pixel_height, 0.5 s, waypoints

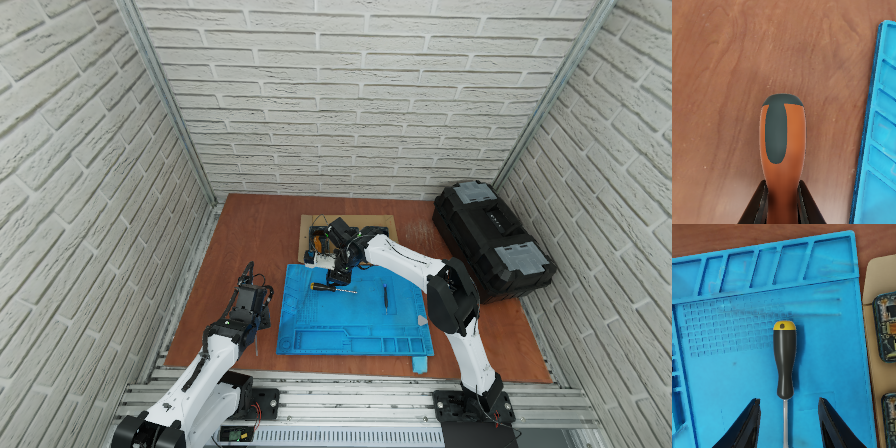R -1 811 456, -37 93 5, 12 -1 99, 43. L -230 833 347, -15 82 56, 97 2 24, 21. Camera 894, 1 77 64, 100 -2 0

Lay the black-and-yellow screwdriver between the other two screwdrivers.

R330281063500501500501 L254313061500500500479
